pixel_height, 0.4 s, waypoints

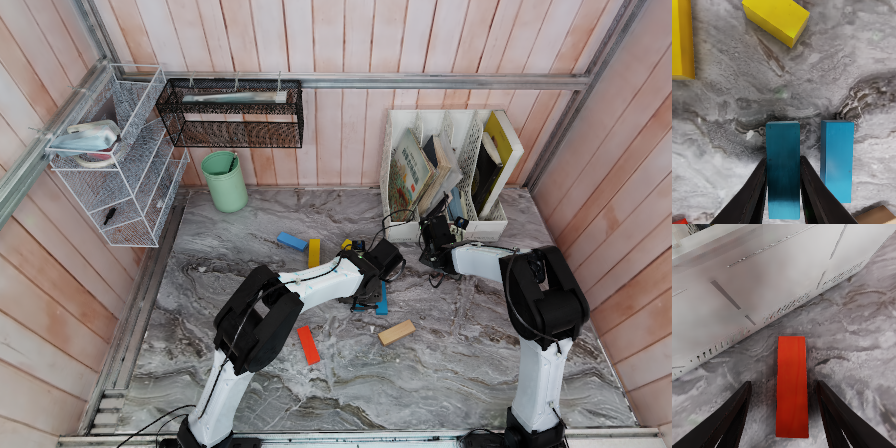R 303 867 583, 31 79 53, 86 1 -52, 64. L 59 854 474, 0 92 38, 100 -1 1, 29. Camera 886, 0 77 63, 100 0 0

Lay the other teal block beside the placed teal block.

R447262013499500500499 L358295018498501501521
